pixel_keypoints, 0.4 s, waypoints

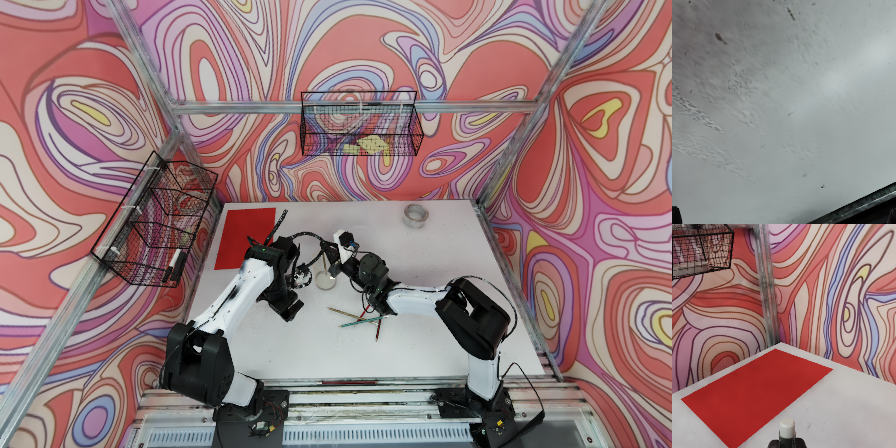R -35 63 834, -73 -55 39, 67 -52 53, 6. L -163 243 806, -4 68 74, 78 48 -40, 92. Camera 904, -1 -62 -78

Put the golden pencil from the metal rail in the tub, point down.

R518576519488543523491539517 L440592500459642498431606502
